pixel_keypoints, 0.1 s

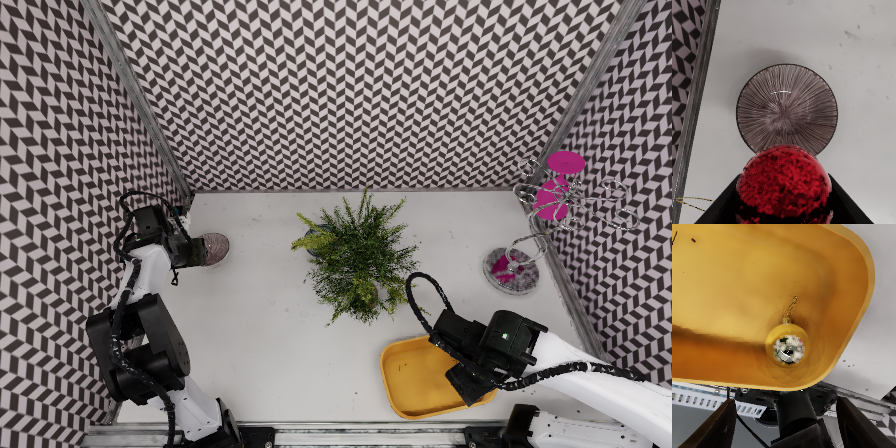R 281 311 706, 17 55 82, 85 -50 16, 71. L -367 78 913, 1 9 100, 99 -14 0, 54. Camera 881, -2 -62 -78

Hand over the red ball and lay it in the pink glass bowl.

R646718542621754537652718535 L344529542376535535353540535
